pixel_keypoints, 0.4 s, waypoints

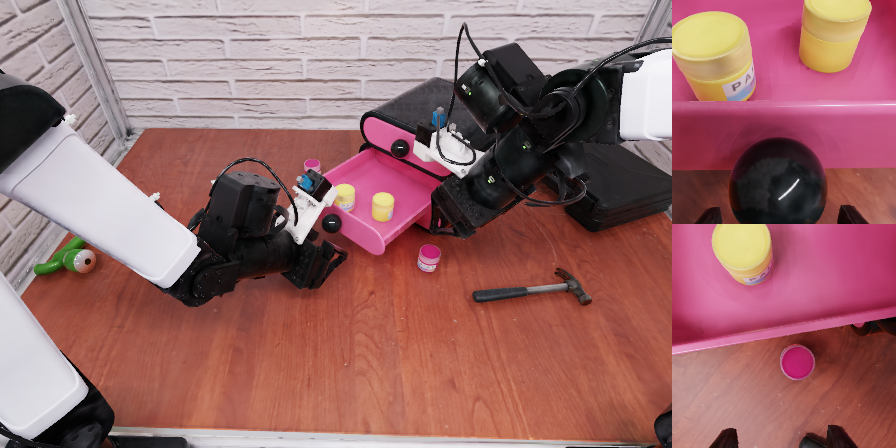R 156 -6 547, -25 42 87, 80 -41 43, 43. L -17 34 618, 61 -3 79, 71 47 -53, 57. Camera 502, -1 -73 -68

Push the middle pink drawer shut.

R666424499596509499630479501 L473486553544489538506455538
